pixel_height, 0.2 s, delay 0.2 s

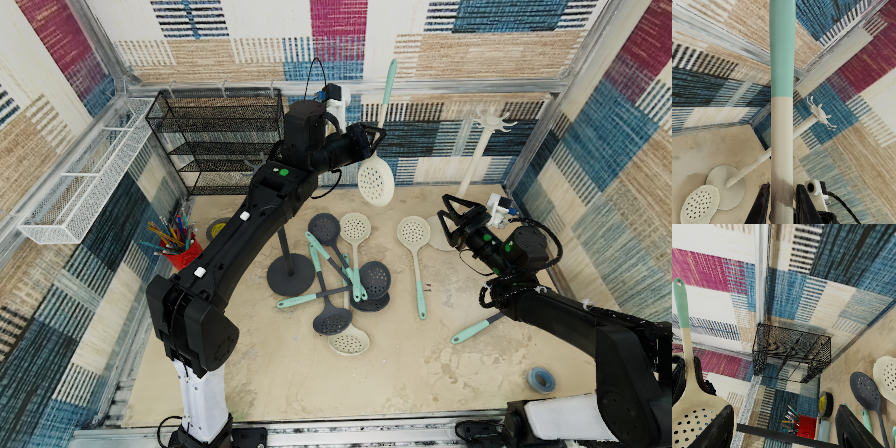R 246 532 473, -55 -8 83, 13 97 18, 65. L 79 376 532, 78 11 61, 52 -67 -53, 17. Camera 795, -1 78 63, 100 1 0

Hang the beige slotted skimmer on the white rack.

R461198321518490503499 L400138433498512488483
